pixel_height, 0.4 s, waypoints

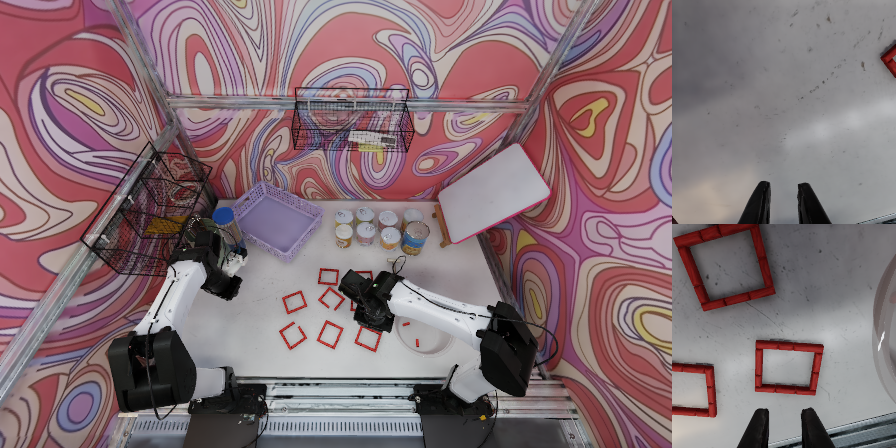R 110 801 279, 4 100 8, 94 -1 -34, 18. L -308 774 362, 6 99 15, 93 0 -36, 19. Camera 896, 0 78 63, 100 -1 0

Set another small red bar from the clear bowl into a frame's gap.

R407327114493482505501 L232292122500500500501
